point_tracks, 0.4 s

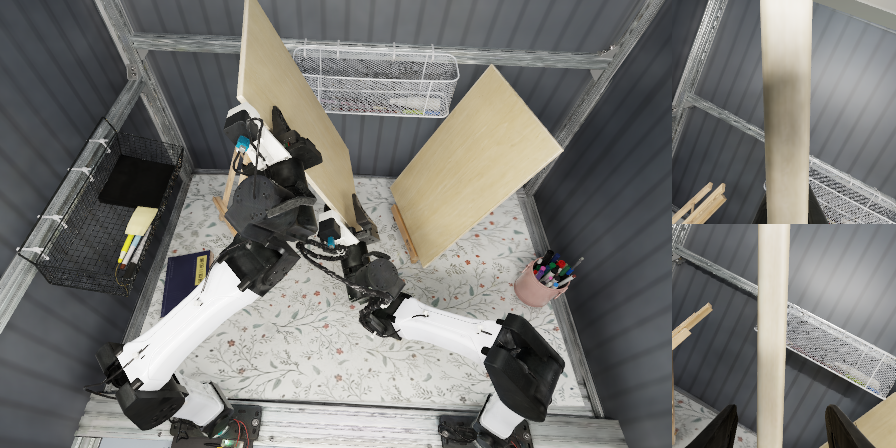R 12 -38 748, -21 -93 30, 90 -31 -32, 57. L -97 -163 560, -23 -92 32, 90 -33 -29, 9. Camera 953, 1 -57 -82
0: (354.9, 261.9, 0.712)
1: (325.2, 211.6, 0.761)
2: (358.9, 199.6, 0.736)
10: (287.9, 187.1, 0.522)
11: (281.2, 113.7, 0.555)
12: (265.2, 121.5, 0.564)

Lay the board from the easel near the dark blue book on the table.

0: (353.2, 257.3, 0.715)
1: (332.2, 204.2, 0.756)
2: (347.1, 198.8, 0.745)
10: (288.4, 187.3, 0.524)
11: (279.9, 115.5, 0.559)
12: (268.8, 120.7, 0.565)
